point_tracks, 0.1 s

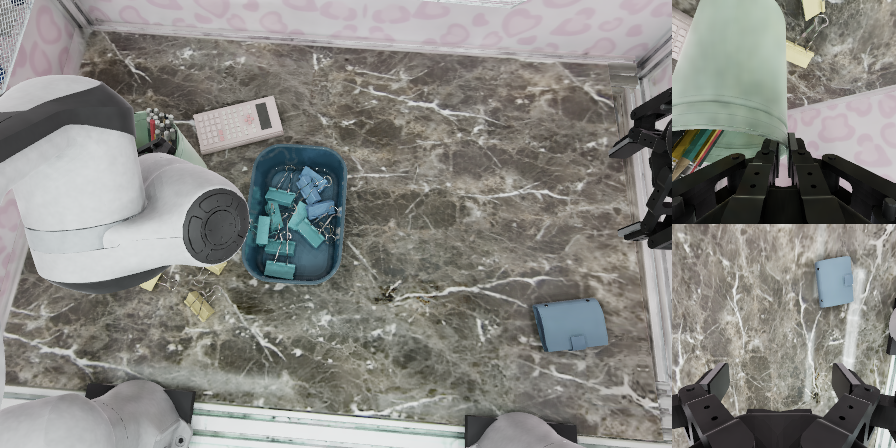R 316 -35 470, -1 27 96, -6 96 -27, 85. L -307 -79 625, -62 -25 74, -57 80 -21, 6. Camera 754, 0 -28 -96
0: (720.7, 142.6, 0.354)
1: (619.4, 148.1, 0.484)
2: (630.7, 238.6, 0.456)
10: (149.0, 184.3, 0.536)
11: (118.1, 176.4, 0.622)
12: (130.3, 162.4, 0.628)

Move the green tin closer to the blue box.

10: (158.7, 183.9, 0.551)
11: (130.0, 176.8, 0.640)
12: (139.3, 166.3, 0.644)
